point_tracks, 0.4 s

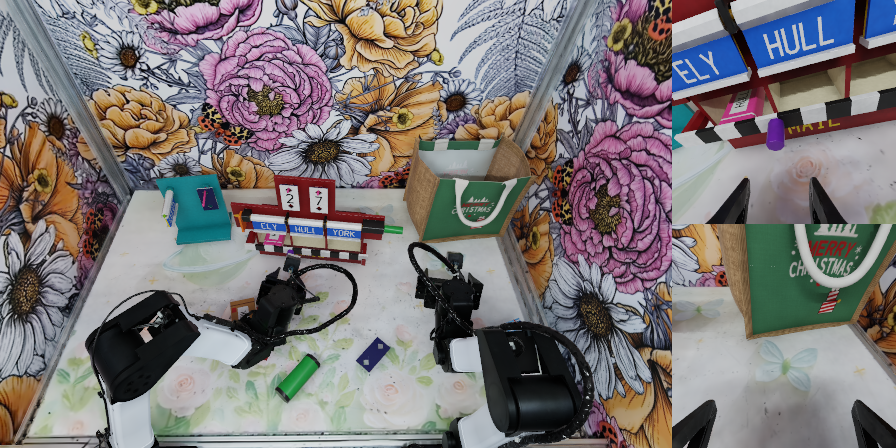R 267 123 939, 21 -51 83, 98 10 -18, 94. L -118 122 943, 6 -55 83, 95 27 11, 43. Camera 885, 1 -65 -76
0: (449.0, 309.9, 0.839)
1: (423.1, 272.3, 0.950)
2: (472.2, 278.3, 0.929)
10: (277.9, 311.0, 0.843)
11: (299.6, 277.8, 0.947)
12: (274.4, 271.1, 0.940)

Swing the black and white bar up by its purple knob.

10: (278.4, 307.3, 0.845)
11: (299.4, 273.4, 0.947)
12: (274.4, 267.1, 0.939)
